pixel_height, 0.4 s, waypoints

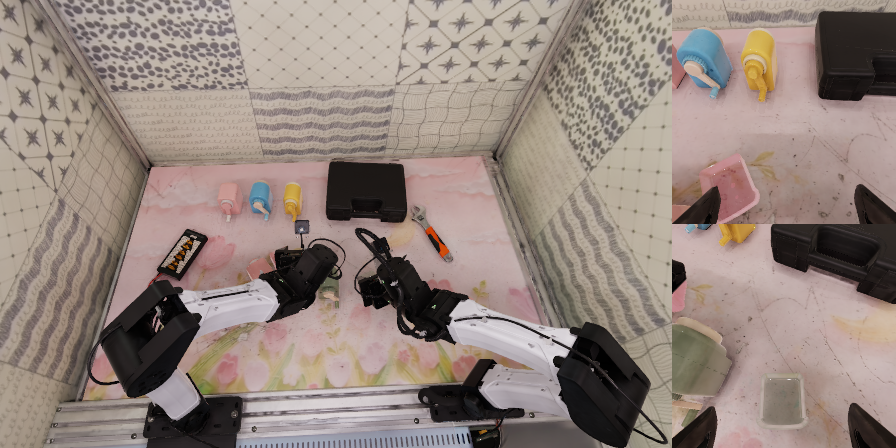R 100 792 375, -31 66 69, 91 -1 41, 83. L -73 788 439, -4 53 85, 100 2 4, 83. Camera 906, 0 84 55, 100 0 0

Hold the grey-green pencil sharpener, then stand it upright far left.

R372290020499501500501 L305250117500500500501
